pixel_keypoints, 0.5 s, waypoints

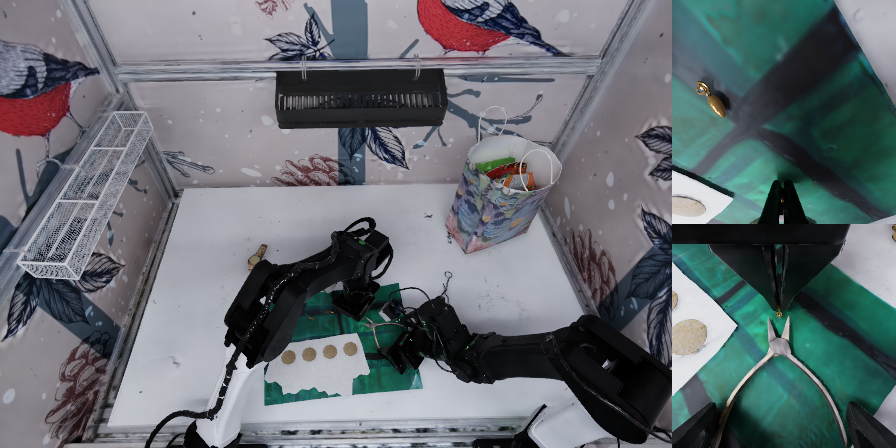R 134 264 906, -56 11 82, 61 -62 50, 92. L 56 219 942, 9 69 72, 59 -62 52, 4. Camera 886, -1 -64 -77

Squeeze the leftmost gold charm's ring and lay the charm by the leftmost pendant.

R595679500544694502568644498 L519594503524633500520640504
